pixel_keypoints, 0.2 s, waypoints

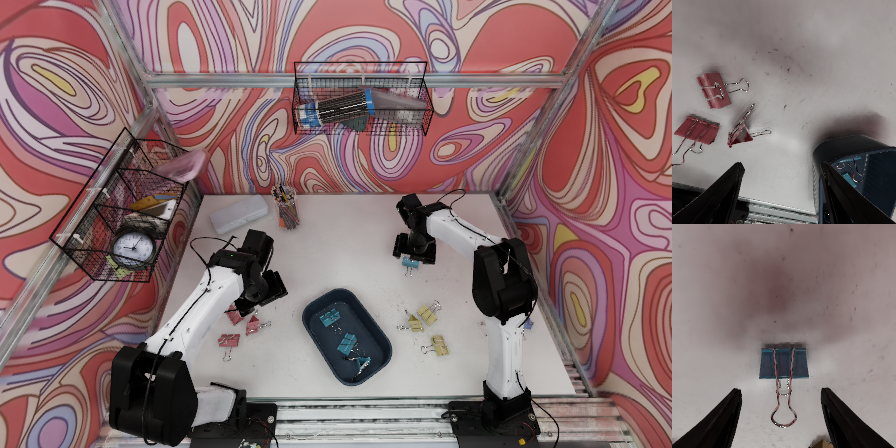R 234 106 990, 5 51 86, 97 19 -17, 71. L -182 195 826, 4 48 88, 88 -43 19, 69. Camera 884, 0 -64 -77

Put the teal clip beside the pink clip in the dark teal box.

R582523501560544502592555500 L417592500445602499415625501
